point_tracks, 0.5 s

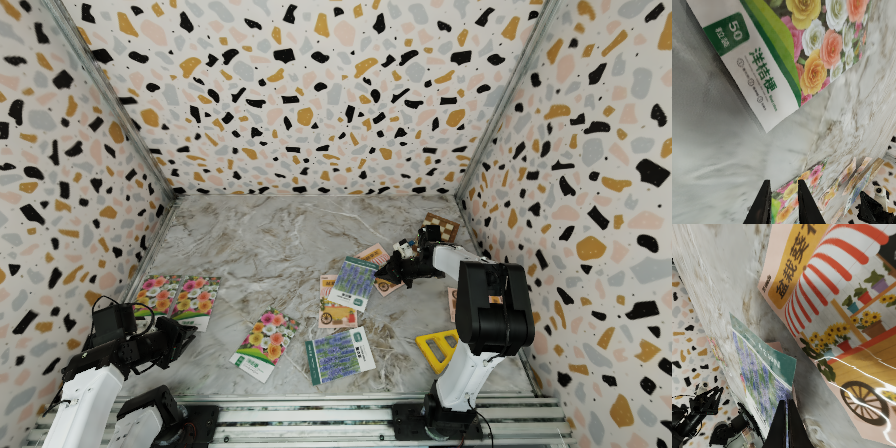R 130 152 839, -74 27 61, 59 70 41, 3. L -373 280 713, 28 10 95, 29 -96 2, 18. Camera 797, 1 -64 -77
0: (415.1, 267.2, 0.765)
1: (376.8, 271.7, 0.834)
2: (380.7, 276.3, 0.843)
10: (148.0, 347.7, 0.598)
11: (193.5, 325.5, 0.713)
12: (189.1, 339.8, 0.712)

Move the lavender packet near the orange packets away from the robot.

0: (394.9, 250.9, 0.790)
1: (364.2, 246.7, 0.882)
2: (367.0, 251.6, 0.888)
10: (152.3, 340.4, 0.611)
11: (204.6, 323.8, 0.712)
12: (198.4, 336.0, 0.717)
